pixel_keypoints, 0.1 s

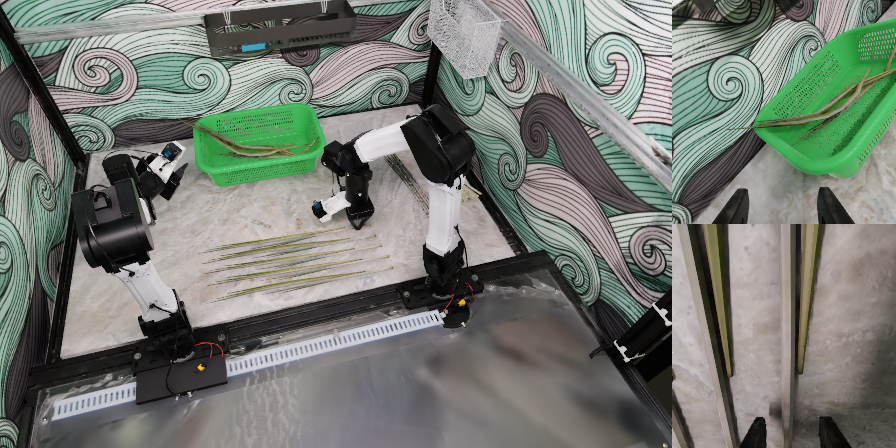R 53 -6 1207, 1 67 75, -27 -72 64, 32. L -395 -154 1114, 30 -60 74, 77 61 19, 41. Camera 929, 0 -66 -75

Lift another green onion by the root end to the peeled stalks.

R521451504523511502516487506 L312446500353420501330394499
